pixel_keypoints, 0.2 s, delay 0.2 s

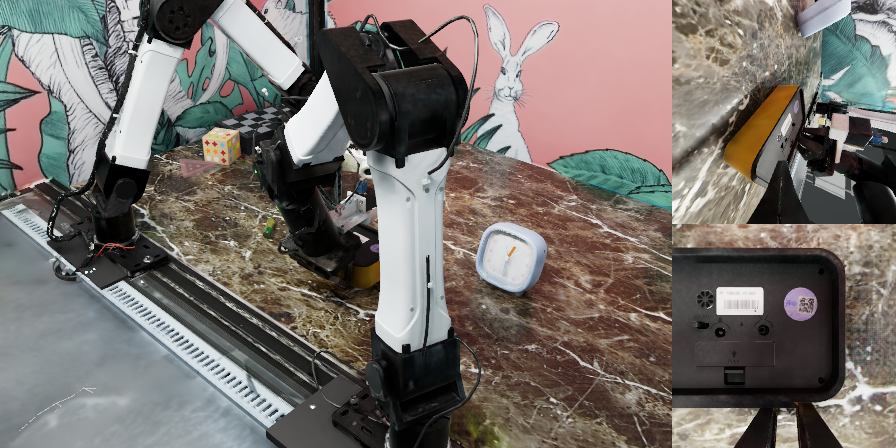R 3 77 960, 30 62 73, 72 35 -59, 16. L -2 -32 1055, 38 80 -46, 17 -55 -82, 0. Camera 579, 0 -86 -51

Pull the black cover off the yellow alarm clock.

R470500486482564495512590478 L483388509502466504501476505
